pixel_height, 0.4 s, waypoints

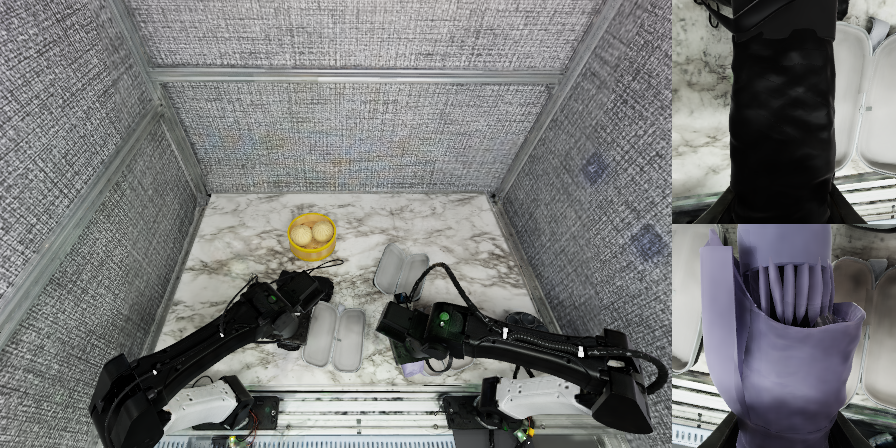R 175 766 242, -5 98 20, 98 0 22, 53. L -107 765 281, 3 98 19, 99 0 -16, 52. Camera 877, 0 77 64, 100 0 0

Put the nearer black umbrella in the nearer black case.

R433343101499500507485 L320338102500500500487
